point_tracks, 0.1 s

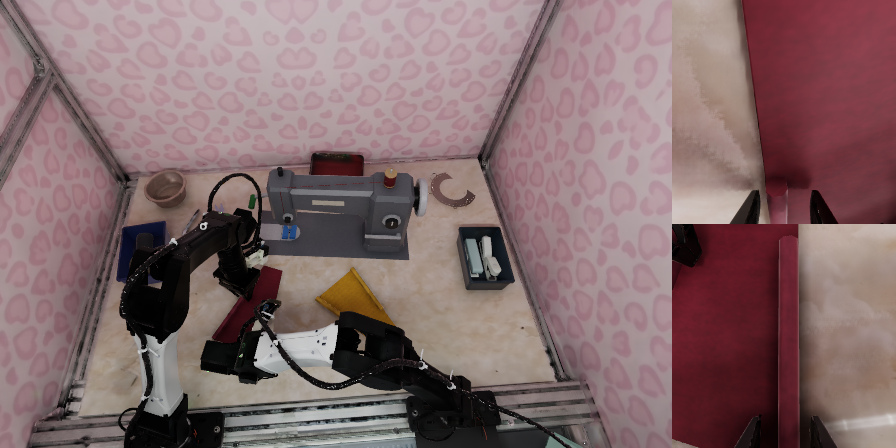R -178 290 986, -7 5 100, 98 18 6, 29. L -240 183 1052, 4 74 67, 88 30 -38, 30. Camera 998, 0 -56 -83
0: (256.5, 357.4, 0.866)
1: (252.6, 341.8, 0.984)
2: (272.7, 345.1, 0.987)
10: (233.5, 263.2, 0.972)
11: (250.9, 298.1, 1.043)
12: (235.7, 291.1, 1.062)

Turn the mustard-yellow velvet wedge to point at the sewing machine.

0: (256.2, 356.7, 0.863)
1: (252.1, 341.3, 0.982)
2: (272.7, 344.7, 0.985)
10: (233.4, 262.8, 0.970)
11: (250.8, 297.9, 1.041)
12: (235.4, 290.9, 1.060)
